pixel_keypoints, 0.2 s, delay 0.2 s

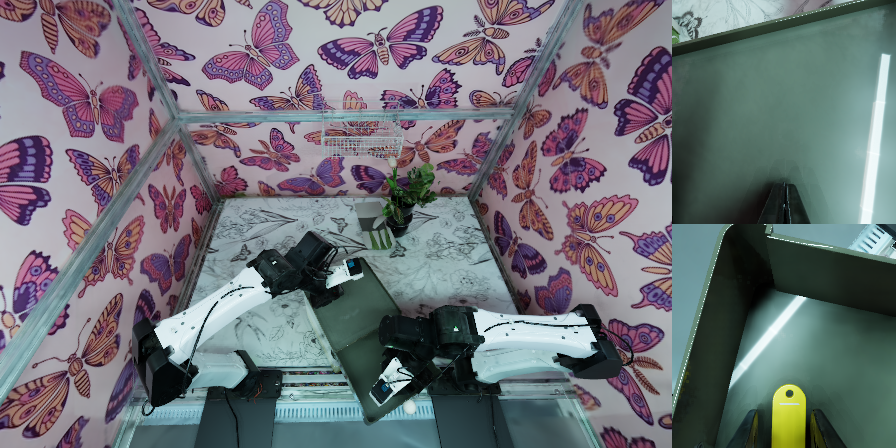R 128 374 641, -35 81 46, -66 -57 50, 35. L 9 181 732, 58 41 70, 22 75 -62, 0. Camera 902, -1 -64 -77

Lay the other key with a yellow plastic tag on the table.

R578696509562754511547728506 L474584503503609504502598504
